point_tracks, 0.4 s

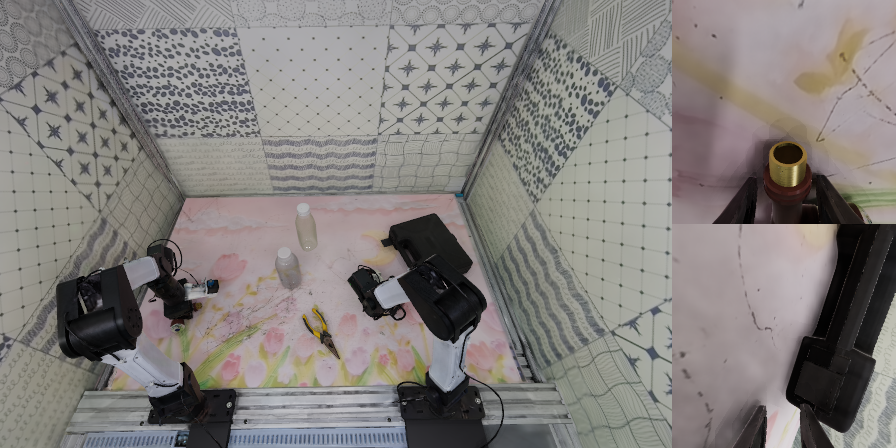R 220 200 940, 66 -10 74, 30 -87 -39, 22. L -449 259 914, 2 63 77, 37 72 -59, 41. Camera 879, -1 -63 -77
0: (386.0, 299.4, 0.850)
1: (404.0, 293.5, 0.948)
2: (409.3, 283.0, 0.931)
10: (170.5, 291.2, 0.821)
11: (188.7, 318.4, 0.896)
12: (187.2, 300.7, 0.931)

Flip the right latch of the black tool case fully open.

0: (386.1, 293.3, 0.846)
1: (404.9, 284.1, 0.942)
2: (410.6, 274.4, 0.921)
10: (170.4, 291.2, 0.821)
11: (188.7, 318.3, 0.896)
12: (187.2, 300.8, 0.931)
